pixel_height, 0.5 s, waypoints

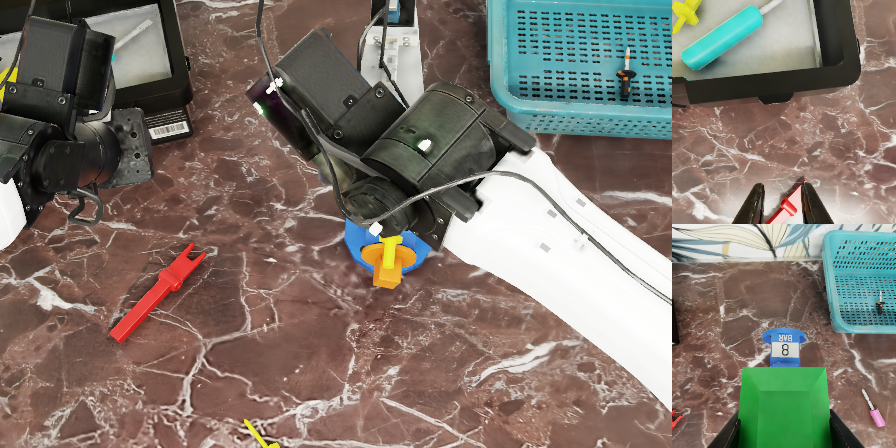R 39 597 359, 10 73 68, 99 -5 -9, 50. L -223 699 391, 1 86 50, 99 -8 12, 27. Camera 857, -1 91 41, 100 1 0

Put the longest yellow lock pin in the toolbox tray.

R397122266502500503458 L143226140485483497501
